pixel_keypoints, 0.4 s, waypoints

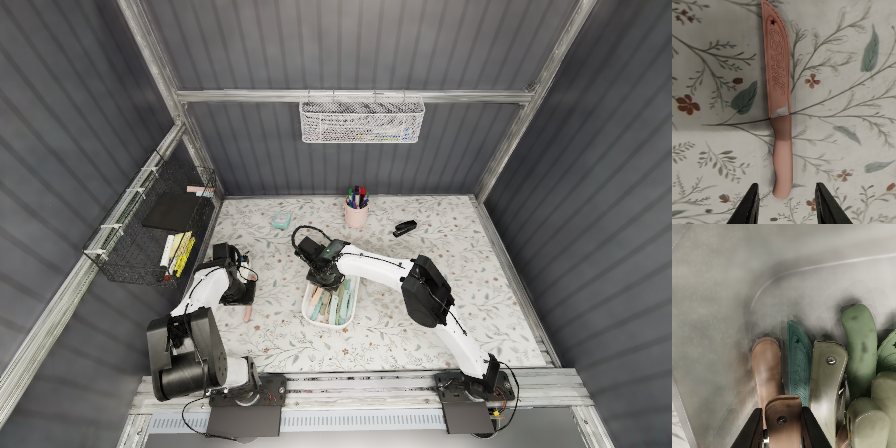R -46 197 915, -14 45 88, 92 38 -5, 23. L -286 239 865, 2 51 86, 100 -3 -1, 35. Camera 880, 0 -64 -77

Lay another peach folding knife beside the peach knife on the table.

R507552431498569438504572441 L397595500420612500400613500
